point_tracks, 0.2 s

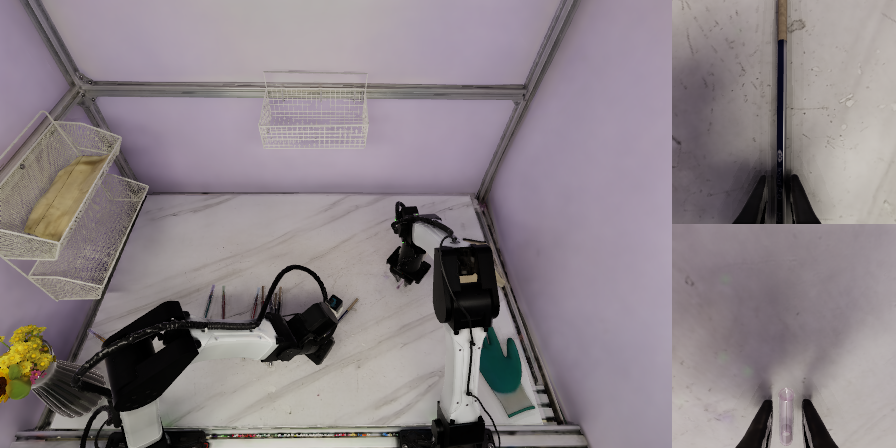R 190 158 1026, -2 63 78, 78 50 -38, 21. L -36 288 914, 28 27 92, 78 50 -38, 13. Camera 906, 1 -63 -78
0: (411.0, 256.2, 0.932)
1: (397.3, 276.1, 1.034)
2: (409.7, 284.2, 1.018)
10: (304.0, 340.3, 0.803)
11: (326.5, 343.1, 0.908)
12: (316.6, 335.0, 0.920)

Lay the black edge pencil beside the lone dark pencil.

0: (411.6, 251.3, 0.909)
1: (395.1, 268.9, 1.015)
2: (410.8, 279.6, 0.997)
10: (303.3, 336.3, 0.783)
11: (328.9, 337.7, 0.886)
12: (316.2, 328.7, 0.901)
